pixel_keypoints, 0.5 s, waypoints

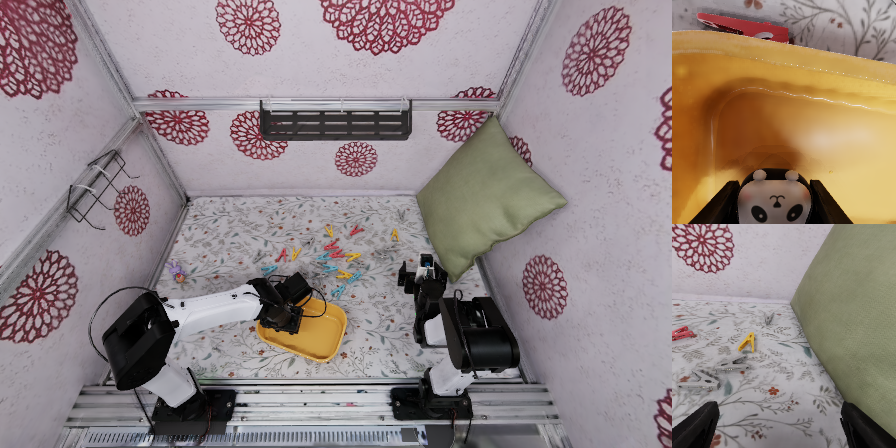R 264 132 917, 12 -61 78, 99 3 -14, 87. L -145 291 859, 4 51 86, 98 14 -13, 50. Camera 883, 0 -64 -77

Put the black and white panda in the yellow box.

R588608500 L444634518462650518442645516
